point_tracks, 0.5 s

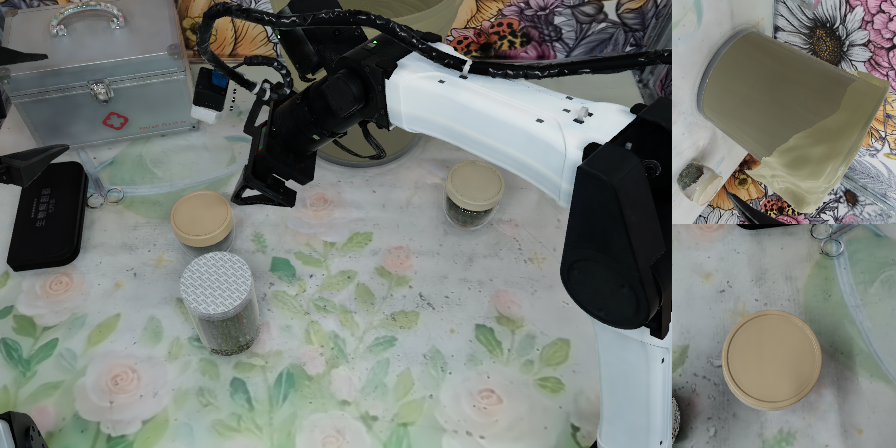R -104 -73 689, -68 32 66, 8 -86 50, 94. L -316 -130 638, 56 -34 76, -6 -93 -37, 94. Camera 704, 1 -58 -81
0: (315.1, 117.3, 0.610)
1: (240.0, 203.4, 0.660)
2: (254.8, 124.3, 0.717)
10: (-75.1, 128.4, 0.547)
11: (31.8, 49.9, 0.616)
12: (57.3, 155.5, 0.659)

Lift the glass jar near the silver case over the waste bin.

0: (289.3, 124.8, 0.657)
1: (236.0, 223.5, 0.691)
2: (228.5, 152.5, 0.756)
10: (-90.8, 120.1, 0.535)
11: (17.9, 36.0, 0.599)
12: (60.3, 144.3, 0.629)
